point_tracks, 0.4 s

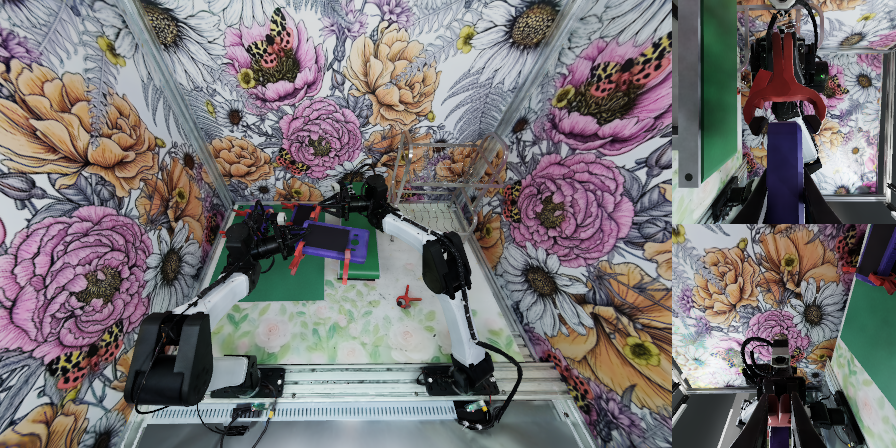R -46 -59 736, -99 8 -7, -1 65 76, 18. L -87 30 658, 92 -30 26, 1 -64 -77, 22. Camera 796, 0 -65 -76
0: (357.7, 203.8, 0.745)
1: (321.9, 202.1, 0.722)
2: (322.4, 210.3, 0.751)
10: (266.7, 247.2, 0.627)
11: (306.2, 229.6, 0.642)
12: (307.5, 238.2, 0.674)

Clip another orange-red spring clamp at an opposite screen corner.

0: (354.8, 205.4, 0.740)
1: (319.0, 207.1, 0.720)
2: (319.4, 211.4, 0.735)
10: (266.7, 247.2, 0.627)
11: (306.6, 231.9, 0.650)
12: (307.2, 236.0, 0.666)
